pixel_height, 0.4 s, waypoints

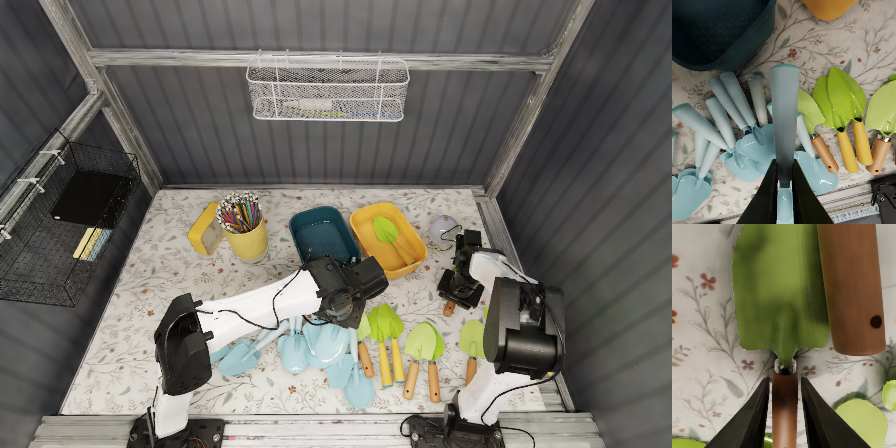R 322 875 427, 7 99 11, 86 0 -52, 35. L 14 770 337, 7 97 23, 95 1 -32, 16. Camera 893, 0 79 62, 100 0 0

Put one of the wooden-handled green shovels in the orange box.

R453299017500500500496 L341314121500499499484
